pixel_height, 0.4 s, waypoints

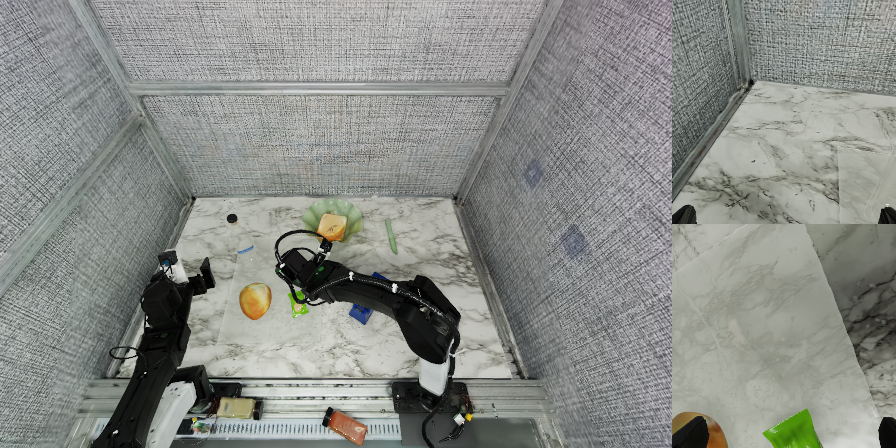R -82 773 435, -15 79 59, 89 37 -26, 89. L -413 694 421, -20 22 95, 98 0 21, 93. Camera 885, 0 77 64, 100 0 0

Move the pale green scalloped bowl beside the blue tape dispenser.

R335252101485542545486 L189266188498500500501
